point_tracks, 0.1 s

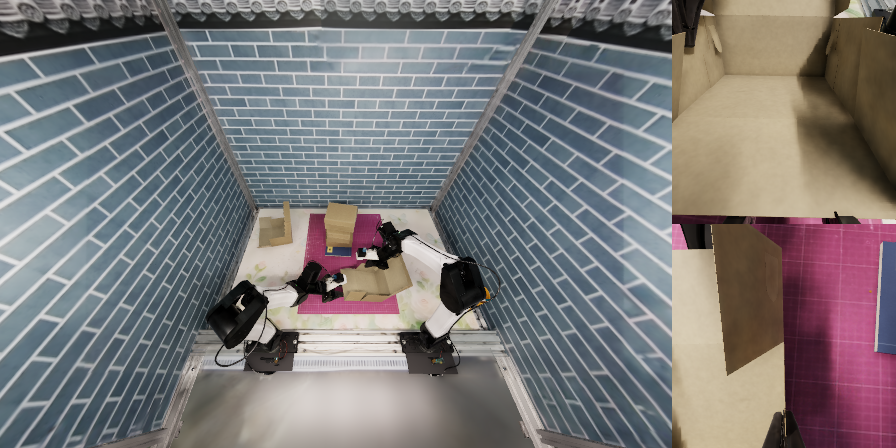R 144 189 861, -56 58 59, -10 -76 64, 2. L 29 288 823, 87 24 43, 12 75 -65, 41. Camera 884, 1 -64 -76
0: (386.3, 252.6, 0.789)
1: (367.9, 267.5, 0.854)
2: (366.9, 263.2, 0.868)
10: (317.6, 287.3, 0.771)
11: (343.7, 296.8, 0.803)
12: (341.7, 283.2, 0.843)

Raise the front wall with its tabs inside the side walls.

0: (386.3, 252.7, 0.789)
1: (367.9, 267.4, 0.854)
2: (367.0, 263.4, 0.867)
10: (322.6, 282.1, 0.745)
11: (349.4, 291.5, 0.778)
12: (346.7, 277.9, 0.818)
